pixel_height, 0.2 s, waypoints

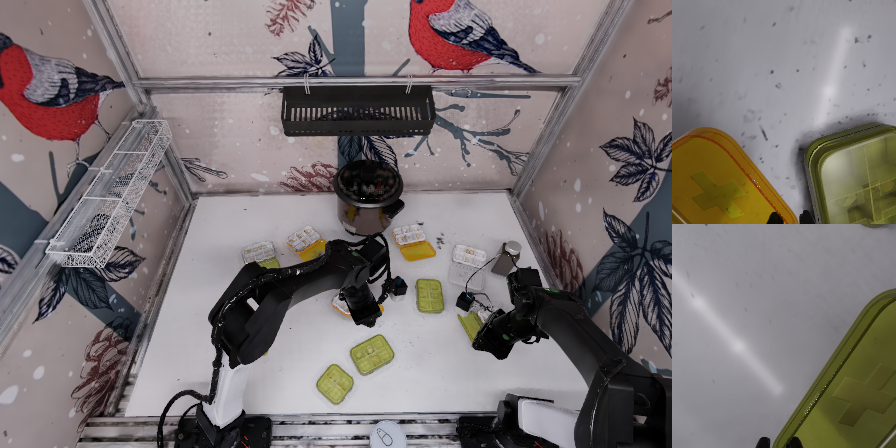R 334 815 314, -31 95 6, 67 17 73, 7. L 80 817 373, 30 94 -17, 27 -25 -93, 7. Camera 872, 0 76 65, 100 1 0

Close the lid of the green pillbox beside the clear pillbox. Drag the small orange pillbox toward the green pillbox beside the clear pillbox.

R478338075496514523495 L384319081482505477496
